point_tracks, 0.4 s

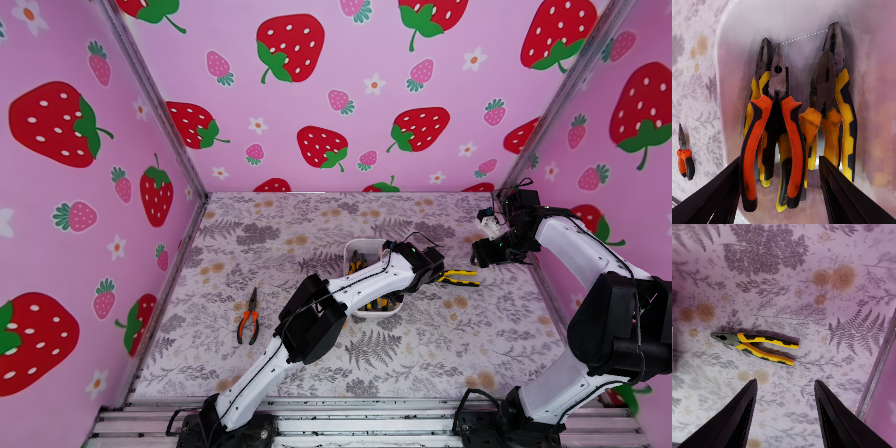R 411 98 793, -5 42 91, 99 -13 11, 64. L 99 175 801, -33 28 90, 92 29 25, 74. Camera 797, -1 -64 -77
0: (511.0, 243.9, 0.684)
1: (470.8, 261.6, 0.788)
2: (499.0, 257.2, 0.797)
10: (393.7, 282.9, 0.693)
11: (386.4, 290.9, 0.813)
12: (356.3, 282.8, 0.790)

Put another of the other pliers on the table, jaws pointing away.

0: (510.9, 243.9, 0.684)
1: (470.7, 261.5, 0.788)
2: (499.0, 257.1, 0.797)
10: (389.9, 278.2, 0.692)
11: (386.2, 285.2, 0.813)
12: (354.9, 278.0, 0.793)
